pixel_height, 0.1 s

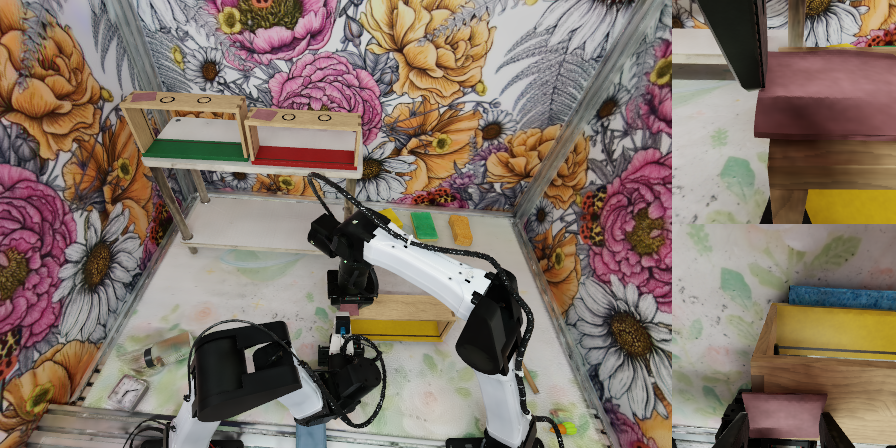R 52 650 378, 0 100 0, 100 0 5, 44. L 36 738 372, 0 19 98, 100 1 0, 7. Camera 790, 3 72 69, 100 -4 0

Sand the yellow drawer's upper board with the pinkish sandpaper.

R352304140500502498489 L335333025494502518493
